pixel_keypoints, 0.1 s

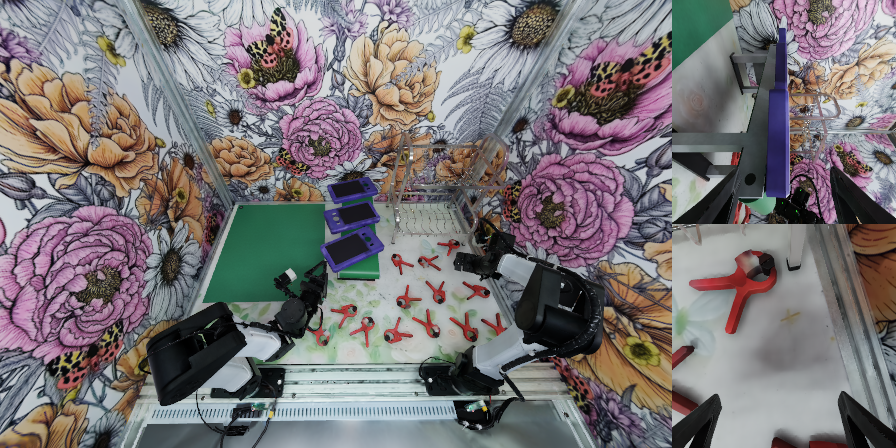R 509 159 846, 12 20 97, 97 19 -15, 93. L -39 148 699, 38 -70 60, 1 -65 -76, 71. Camera 796, 0 -65 -76

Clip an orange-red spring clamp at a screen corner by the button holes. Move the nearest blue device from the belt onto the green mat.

R651564488617562488649570489 L470622500487560505488578495
